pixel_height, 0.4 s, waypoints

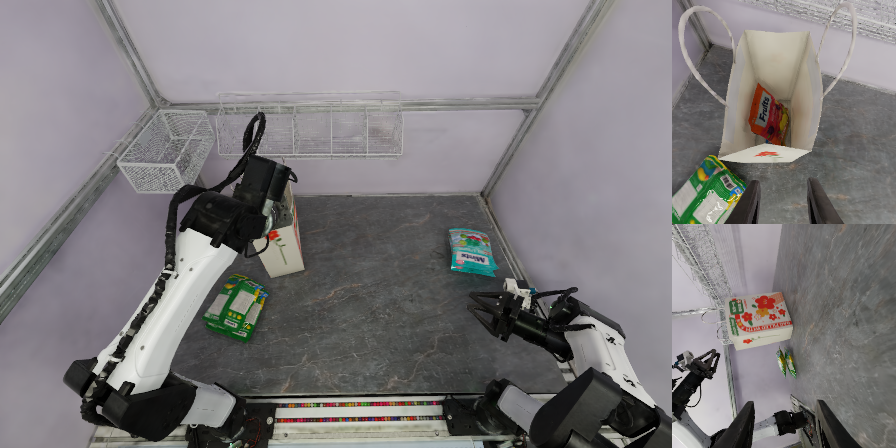R 335 623 266, -75 27 61, 17 96 -21, 45. L -153 451 407, -13 68 72, 96 -9 25, 33. Camera 792, 0 77 64, 100 0 0

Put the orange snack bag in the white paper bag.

R474302169500500500501 L269212339498500499501
